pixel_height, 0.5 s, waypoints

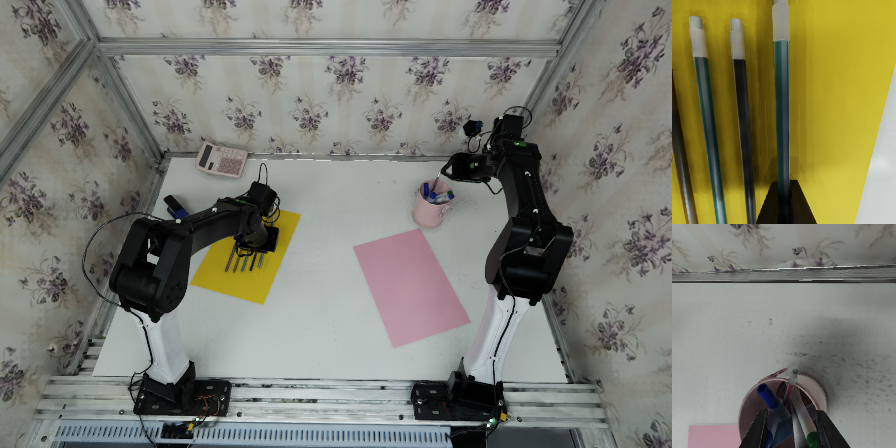R 308 695 648, -34 75 56, 94 30 17, 30. L -193 847 504, 4 97 24, 99 0 -15, 4. Camera 868, 0 82 57, 100 -1 0

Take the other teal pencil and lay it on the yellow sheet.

R451171172500500500501 L264247021499500500496
